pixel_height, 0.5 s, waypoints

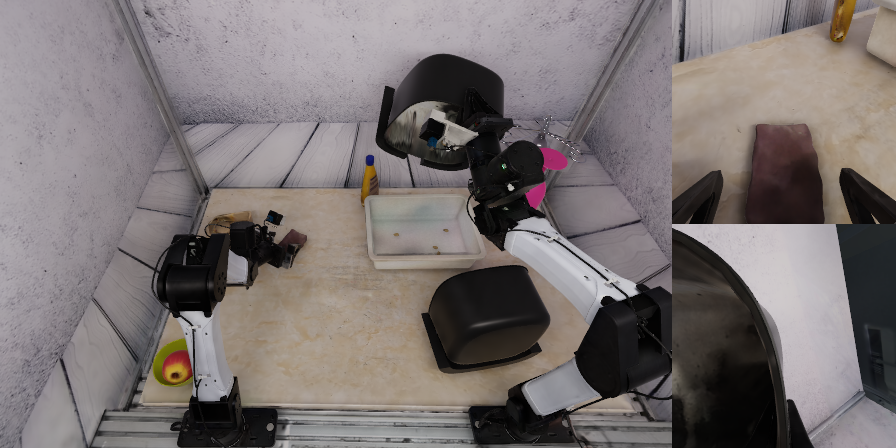R 239 365 622, -11 -46 88, 29 -86 -41, 3. L -175 834 657, 45 48 75, 86 0 -52, 84. Camera 880, -2 76 65, 100 3 0

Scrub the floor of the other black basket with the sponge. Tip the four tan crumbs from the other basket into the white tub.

R480107537543512464497 L285241046499500501501
